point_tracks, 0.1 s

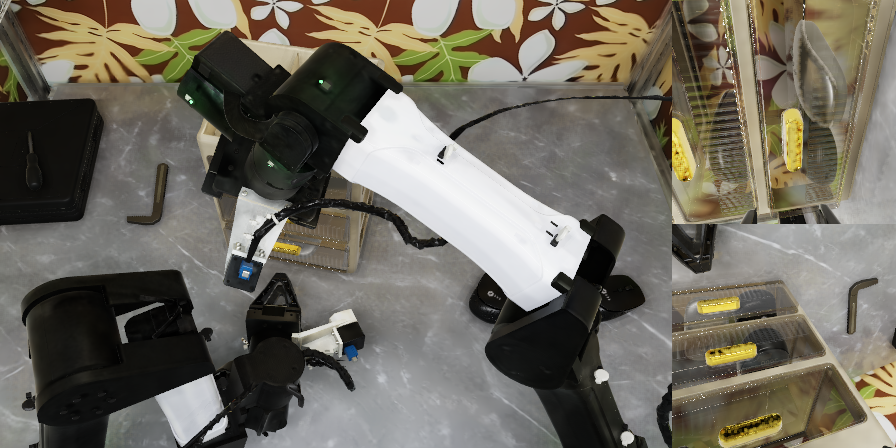R -85 -32 650, -28 20 94, -93 -31 -22, 74. L -75 85 798, 5 -73 68, -5 68 73, 26. Camera 779, 0 -57 -82
0: (280.0, 163.4, 0.538)
1: (298.7, 208.6, 0.660)
2: (218.0, 181.8, 0.640)
10: (269.8, 365.5, 0.717)
11: (281.1, 296.6, 0.815)
12: (280.6, 276.2, 0.781)

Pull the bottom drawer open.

0: (280.0, 163.4, 0.538)
1: (299.1, 208.7, 0.660)
2: (217.6, 181.7, 0.640)
10: (270.3, 369.8, 0.718)
11: (279.5, 299.8, 0.816)
12: (277.6, 279.9, 0.782)
